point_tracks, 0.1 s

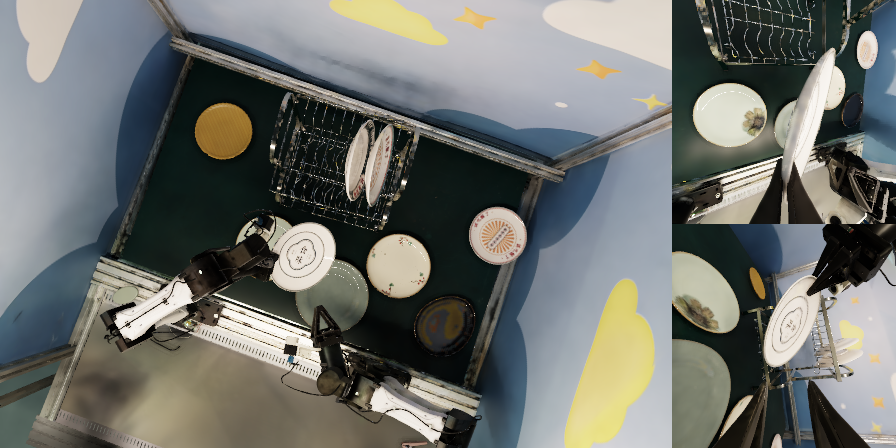R -43 229 1222, -26 -95 19, 20 -25 -95, 42. L -159 85 1180, 46 -5 89, 85 32 -42, 5. Camera 1457, 0 -7 -100
0: (331.5, 357.2, 1.198)
1: (317.6, 312.2, 1.251)
2: (321.6, 310.5, 1.193)
10: (243.1, 263.4, 1.074)
11: (277.2, 259.1, 1.175)
12: (269.2, 255.6, 1.185)

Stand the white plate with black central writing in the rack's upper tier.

0: (330.3, 354.2, 1.201)
1: (314.9, 309.8, 1.252)
2: (319.3, 308.1, 1.193)
10: (239.8, 264.7, 1.056)
11: (276.3, 256.8, 1.154)
12: (270.1, 253.9, 1.163)
